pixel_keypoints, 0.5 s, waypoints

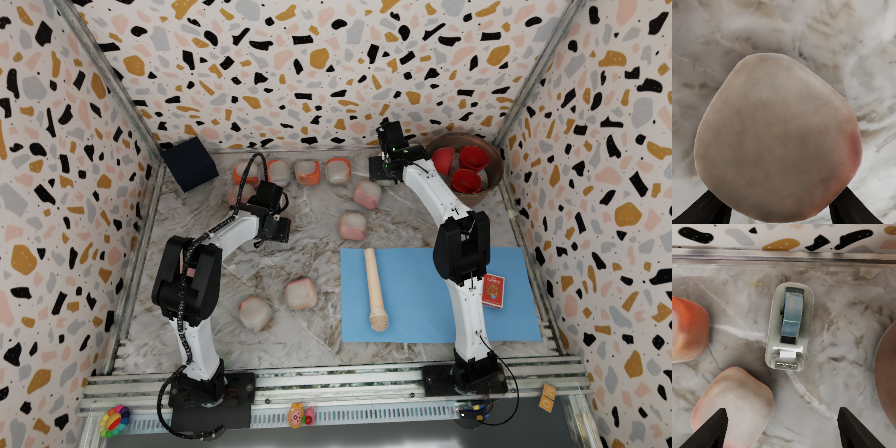R 151 -159 1072, 0 -7 100, 100 -5 0, 73. L -180 23 1069, 4 15 99, 99 10 -5, 60. Camera 978, 1 -49 -87

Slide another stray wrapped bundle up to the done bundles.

R552446462525464461559449471 L432473534451485532428485528
